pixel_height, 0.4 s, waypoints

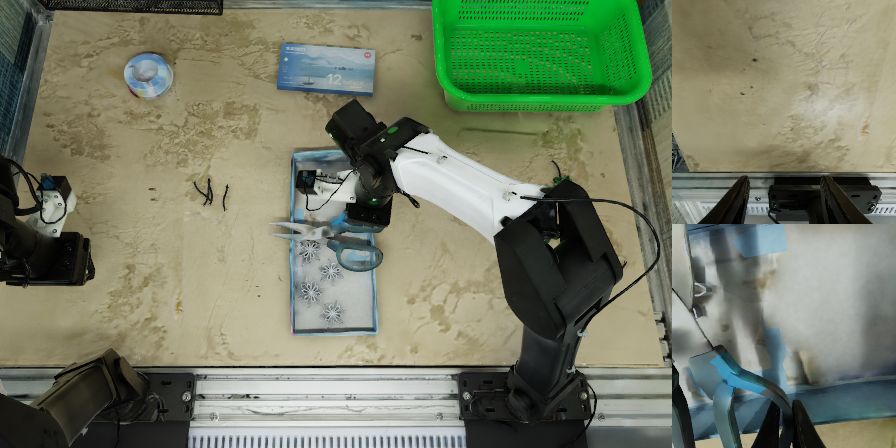R 54 826 297, -13 99 2, 15 0 99, 8. L -377 743 169, 0 100 -1, 100 0 0, 54. Camera 870, 1 95 31, 100 -1 0

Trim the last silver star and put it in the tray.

R362211043498499500492 L069272127500500500501
